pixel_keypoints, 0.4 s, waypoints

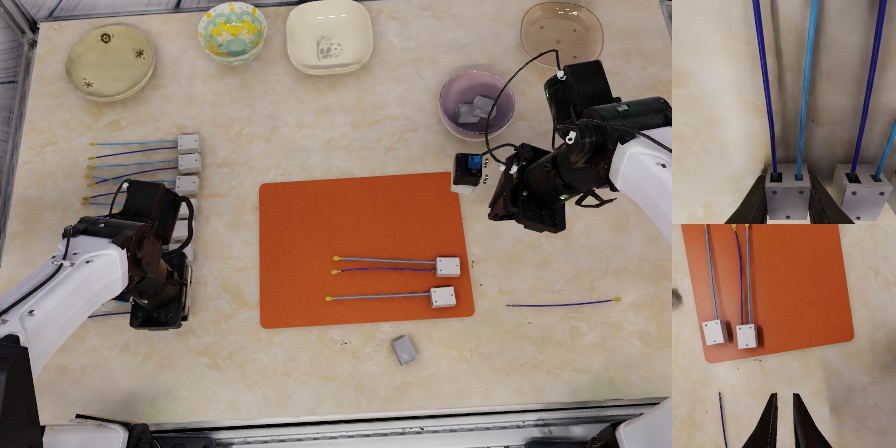R 216 -20 798, -38 30 88, 11 -92 37, 12. L -230 118 866, 4 38 92, -2 -92 39, 24. Camera 853, -4 -37 -93

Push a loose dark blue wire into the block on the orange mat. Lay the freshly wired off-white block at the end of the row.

R724428500661497499661460501 L314579498342604494341625505
